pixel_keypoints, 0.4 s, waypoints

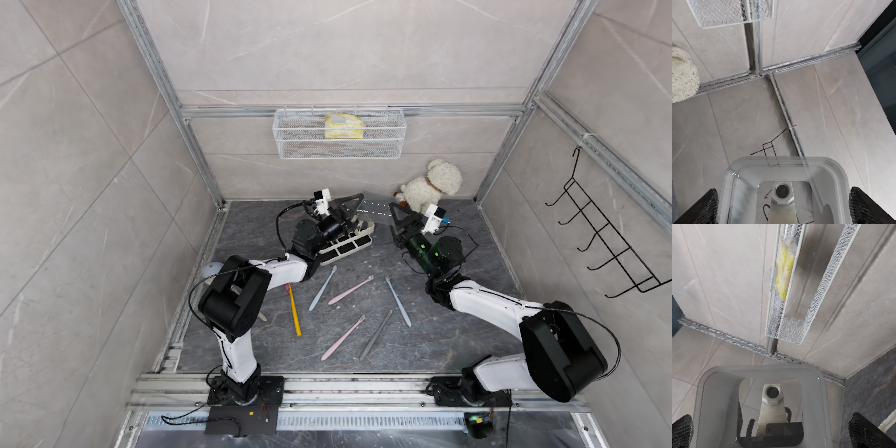R 158 -28 758, -52 -76 38, 14 36 92, 94. L 69 -57 777, 76 -63 12, -13 -34 -93, 73. Camera 877, -1 -65 -76

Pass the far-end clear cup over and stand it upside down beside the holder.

R580532499554467490552492502 L492510500523465526525476477
